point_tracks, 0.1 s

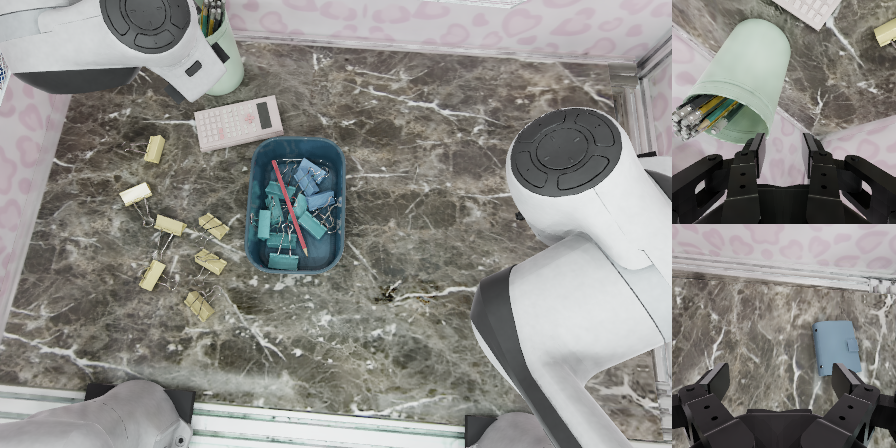R 322 19 570, 51 21 83, 4 96 -27, 85. L -265 -283 658, -32 -31 90, -73 68 -2, 32. Camera 754, 0 -28 -96
0: (575.3, 217.9, 0.469)
1: (572.0, 200.6, 0.584)
2: (587.0, 277.6, 0.556)
10: (158.7, 31.7, 0.550)
11: (150.0, 50.0, 0.657)
12: (175.3, 27.3, 0.658)

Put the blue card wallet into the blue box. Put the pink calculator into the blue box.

0: (543.1, 230.8, 0.516)
1: (559.0, 209.6, 0.621)
2: (574.5, 282.0, 0.592)
10: (157.0, 44.3, 0.545)
11: (149.4, 69.4, 0.654)
12: (172.9, 41.4, 0.655)
